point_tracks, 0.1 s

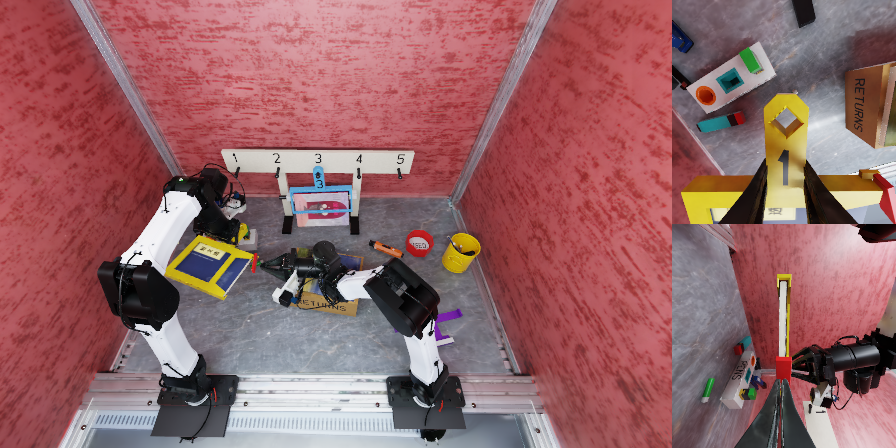R -199 121 786, -100 -3 1, 1 -68 -73, 0. L -319 47 837, 5 52 85, 93 28 -23, 34. Camera 881, 0 -63 -77
0: (307.9, 268.1, 0.784)
1: (266.2, 268.8, 0.793)
2: (264.9, 264.7, 0.778)
10: (213.0, 218.1, 0.735)
11: (237.8, 242.4, 0.831)
12: (222.7, 237.1, 0.844)

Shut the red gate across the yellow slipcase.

0: (308.3, 268.1, 0.783)
1: (266.4, 269.0, 0.791)
2: (265.2, 264.9, 0.777)
10: (213.1, 218.1, 0.735)
11: (233.0, 240.7, 0.835)
12: (227.5, 238.7, 0.840)
